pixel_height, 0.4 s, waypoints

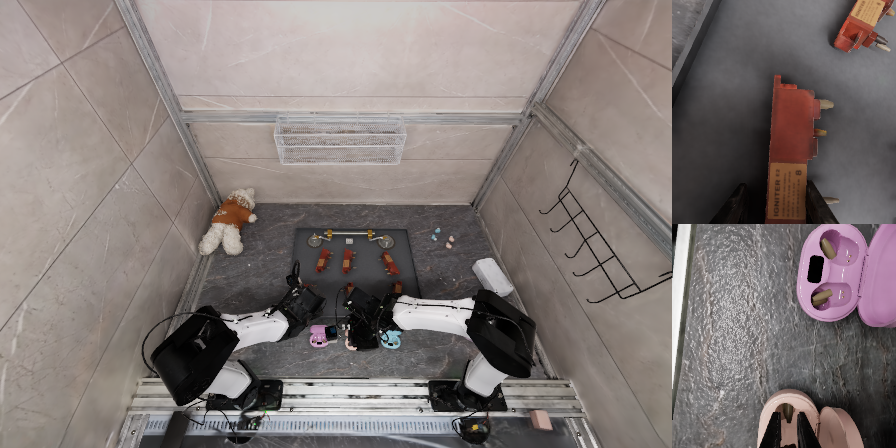R 56 869 260, -36 93 -8, -17 1 99, 11. L -84 875 379, 9 80 59, 91 -30 27, 36. Camera 902, 1 77 64, 100 -1 0

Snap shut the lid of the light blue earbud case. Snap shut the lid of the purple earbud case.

R354336077506503503499 L309295085508502495501
